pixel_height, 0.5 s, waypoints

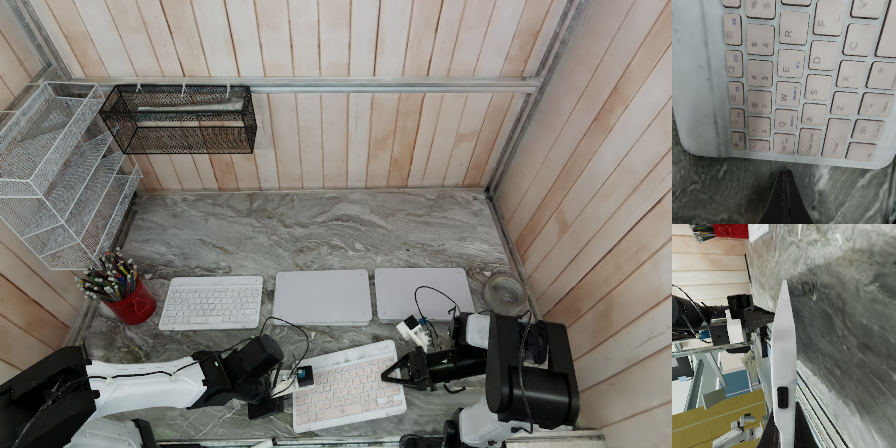R 109 825 260, -93 37 -7, 37 93 3, 6. L -111 892 240, 46 88 8, 17 0 -99, 0. Camera 908, 0 78 63, 100 0 0

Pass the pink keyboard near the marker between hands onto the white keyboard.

R388374101498500501494 L275393045500498500500
